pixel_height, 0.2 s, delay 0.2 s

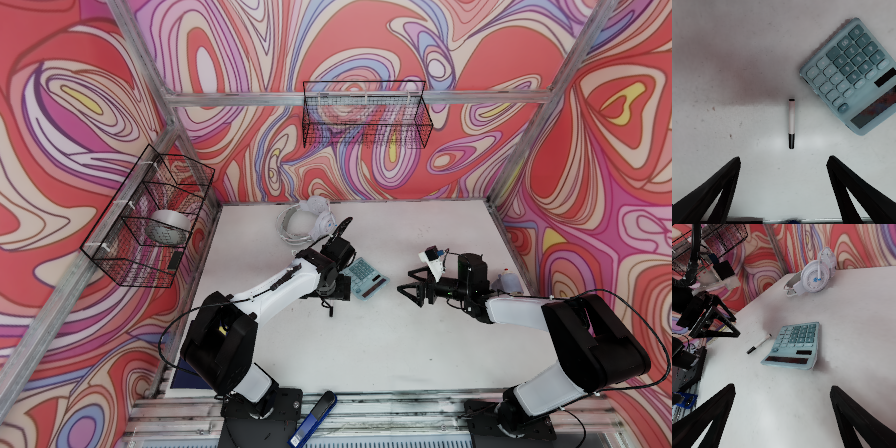R 199 761 413, -86 35 38, 51 45 74, 93. L -40 765 383, -1 97 26, 100 2 -3, 92. Camera 869, -1 77 64, 100 1 0

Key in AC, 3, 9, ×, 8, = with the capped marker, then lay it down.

R407281108 L326292106501500500501
